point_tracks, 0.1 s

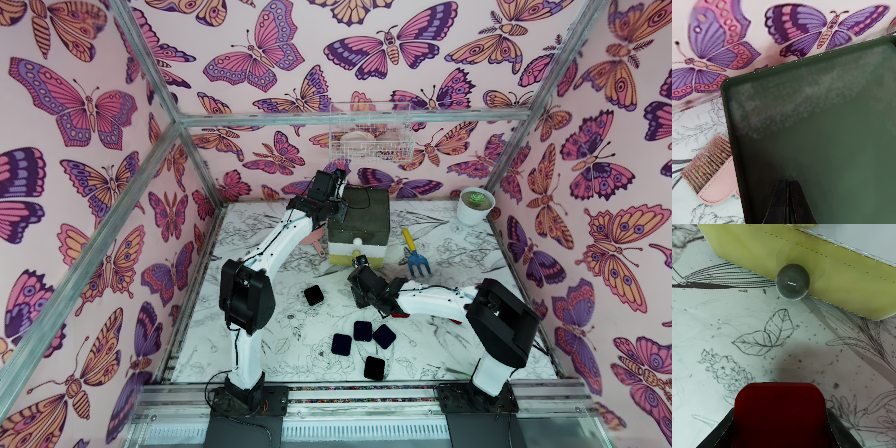R 94 215 910, -14 10 99, 95 -27 16, 55. L 9 -57 902, 32 -9 94, 91 31 -27, 0. Camera 898, -2 -63 -78
0: (374.7, 295.1, 0.792)
1: (354.1, 292.9, 0.904)
2: (375.3, 286.0, 0.916)
10: (325.8, 208.0, 0.789)
11: (341.6, 207.4, 0.899)
12: (335.9, 205.6, 0.905)

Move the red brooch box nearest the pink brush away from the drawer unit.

0: (365.7, 299.2, 0.774)
1: (350.0, 294.4, 0.888)
2: (359.7, 290.6, 0.895)
10: (327.3, 206.2, 0.785)
11: (343.6, 205.4, 0.894)
12: (338.0, 203.5, 0.900)
